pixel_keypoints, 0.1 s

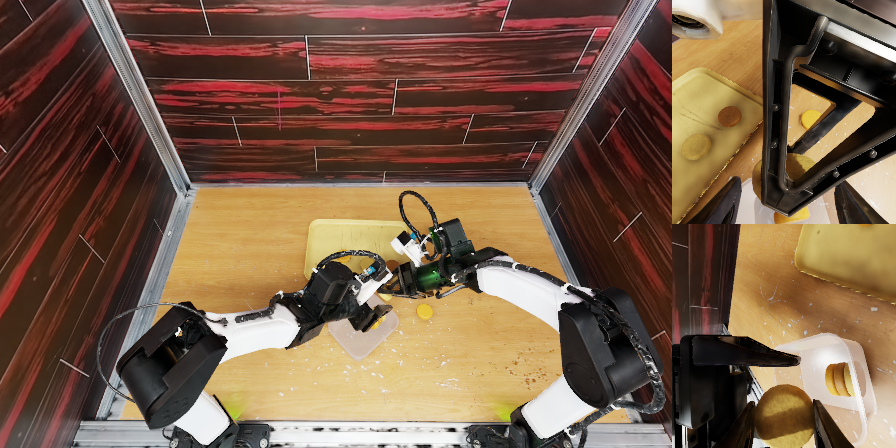R 115 149 832, -82 35 46, 56 26 79, 40. L 96 167 838, 74 -1 67, 50 66 -55, 64. Camera 885, -1 -62 -78

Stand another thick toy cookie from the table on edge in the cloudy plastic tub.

R600576499545595502555599496 L504617490555622490535583486
